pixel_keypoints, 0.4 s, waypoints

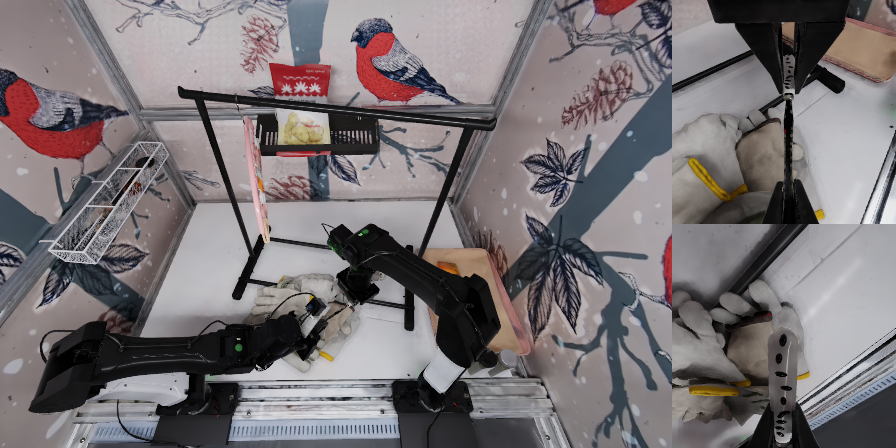R 48 211 766, -9 72 68, 61 58 -53, 14. L -37 262 726, 66 -5 75, 62 60 -51, 7. Camera 873, -1 -65 -76

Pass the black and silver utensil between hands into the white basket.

R525573496511602503523622493 L450674501488653504484645498
